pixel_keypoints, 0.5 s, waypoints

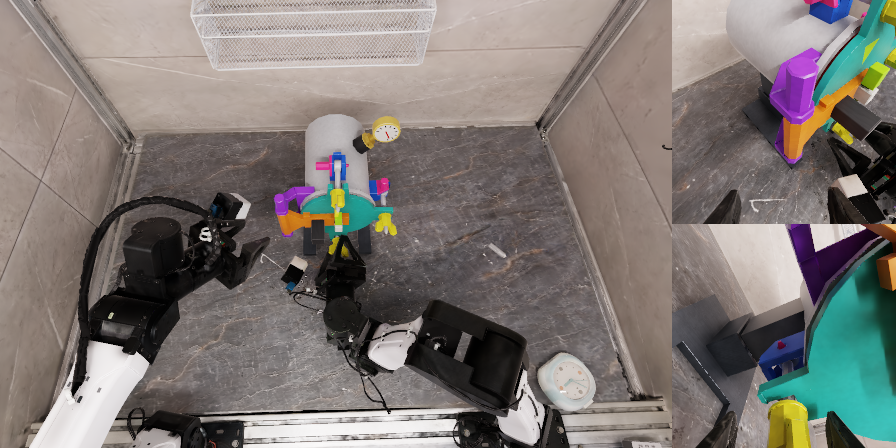R 5 48 790, -4 -88 48, 40 -45 -80, 55. L -147 19 656, 53 -38 75, 79 55 -28, 50. Camera 838, 0 -45 -89

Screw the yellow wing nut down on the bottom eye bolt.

R505621494495547497512524490 L359565500431535499400499501
